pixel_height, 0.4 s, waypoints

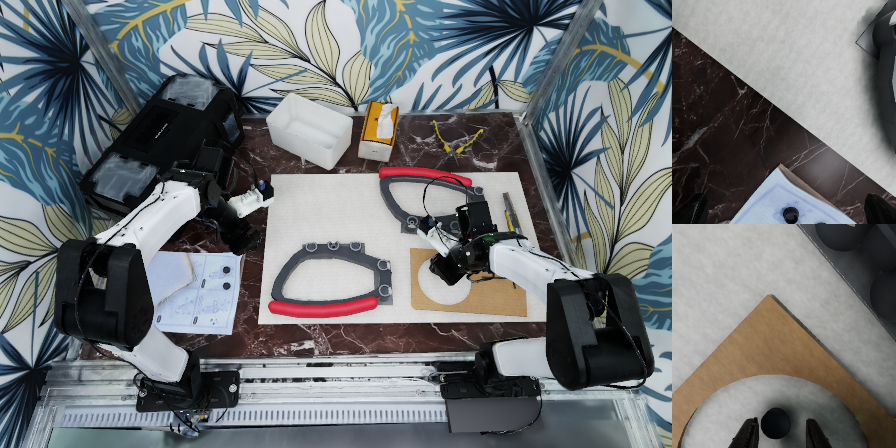R 235 858 375, -24 93 27, 75 0 66, 29. L -212 790 427, 22 96 15, 62 -1 -79, 92. Camera 887, -1 87 49, 100 1 0

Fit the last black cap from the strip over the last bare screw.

R437266023499499500501 L244232097500500500501
